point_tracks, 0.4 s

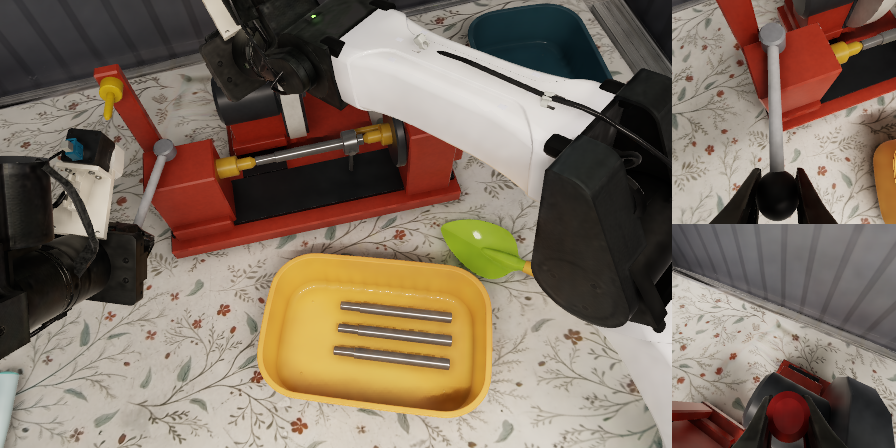R -122 -203 623, -47 -27 84, 78 -58 24, 24. L -213 19 552, 13 -20 97, 99 11 -11, 28. Camera 625, -8 -47 -88
0: (269.3, 50.8, 0.522)
1: (217.1, 60.8, 0.618)
2: (247.8, 42.0, 0.629)
10: (57.8, 275.3, 0.435)
11: (153.5, 244.4, 0.549)
12: (110.2, 239.4, 0.555)

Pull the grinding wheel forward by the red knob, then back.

0: (267.0, 52.4, 0.527)
1: (214.3, 59.2, 0.621)
2: (244.8, 40.7, 0.632)
10: (55.1, 277.7, 0.435)
11: (147.2, 244.9, 0.550)
12: (109.7, 242.9, 0.554)
